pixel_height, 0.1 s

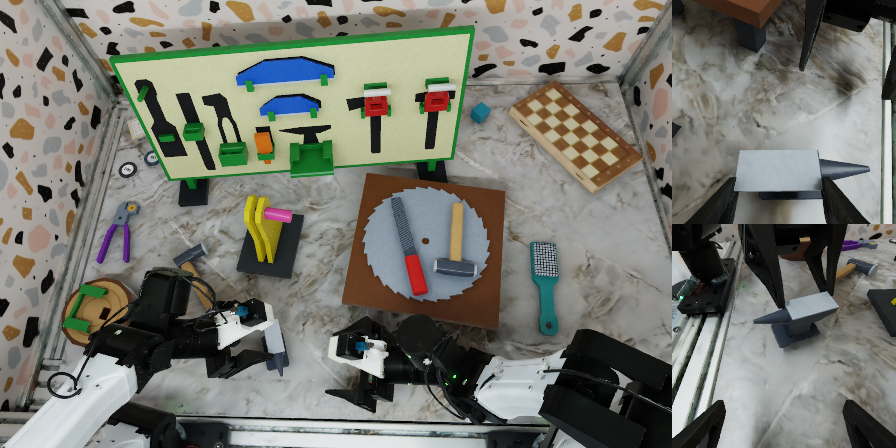R -47 802 143, -90 43 10, 13 4 99, 87. L -168 790 182, 73 67 14, 25 -7 -96, 58. Camera 860, -5 90 44, 100 6 0

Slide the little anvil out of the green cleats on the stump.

R331361072504498506500 L272355077509541486459
